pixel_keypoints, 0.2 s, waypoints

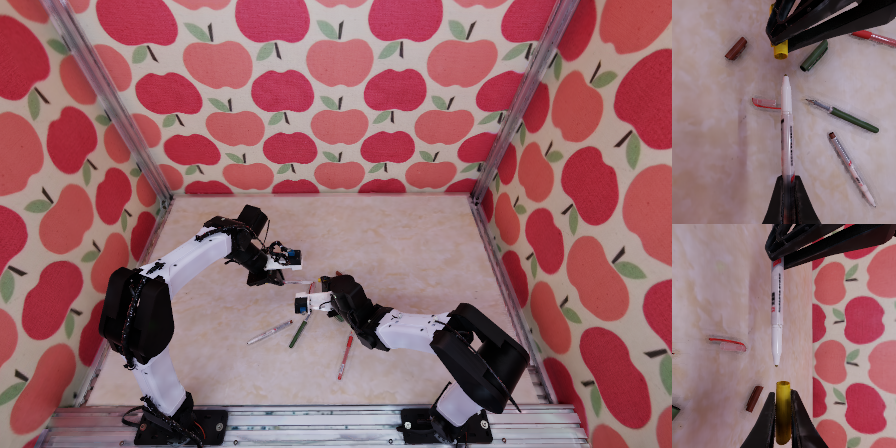R -30 157 881, -46 -30 84, -2 -94 -34, 13. L -152 154 885, 48 58 66, -1 75 -66, 9. Camera 886, -1 -64 -77

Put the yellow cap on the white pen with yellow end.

R505620505485592503485583508 L417550504444589507445579500
